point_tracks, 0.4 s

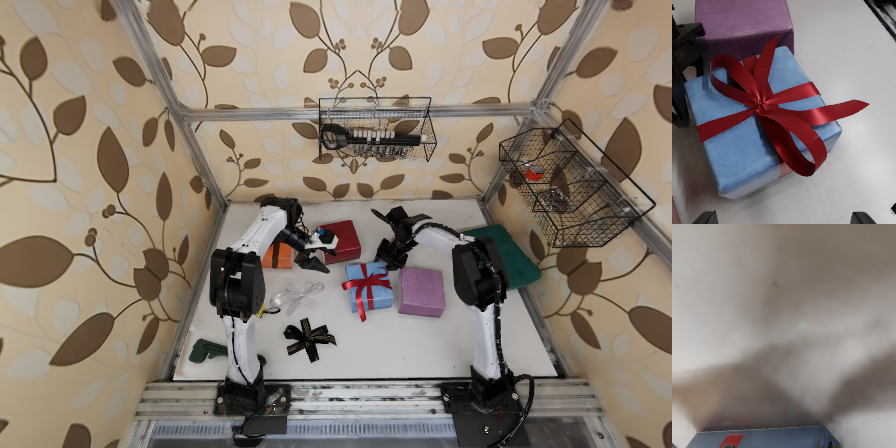R 156 146 979, -41 60 69, 81 58 -3, 41. L -21 111 827, 77 58 28, -32 73 -60, 60. Camera 885, -2 -63 -77
0: (399.3, 246.8, 0.897)
1: (373.2, 260.2, 0.980)
2: (387.2, 270.3, 0.979)
10: (296.4, 238.6, 0.793)
11: (324.2, 272.4, 0.803)
12: (333.3, 250.6, 0.851)

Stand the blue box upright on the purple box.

0: (396.2, 250.4, 0.870)
1: (369.3, 262.7, 0.955)
2: (383.2, 273.1, 0.954)
10: (296.4, 238.6, 0.793)
11: (324.1, 272.4, 0.803)
12: (333.3, 250.6, 0.851)
